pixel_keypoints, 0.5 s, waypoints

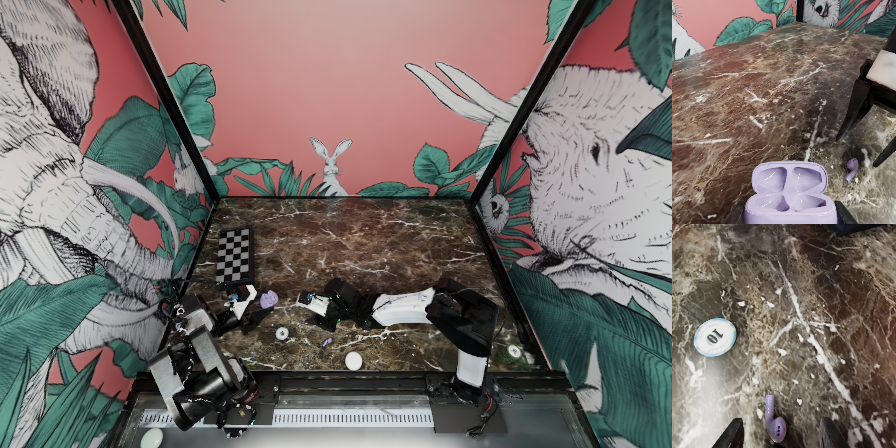R -79 283 855, -75 29 60, 20 -76 62, 43. L -214 238 819, 76 -26 60, 61 61 -51, 49. Camera 887, 0 -63 -77

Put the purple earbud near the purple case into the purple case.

R504634509472657504479624511 L390646500434629503425607497
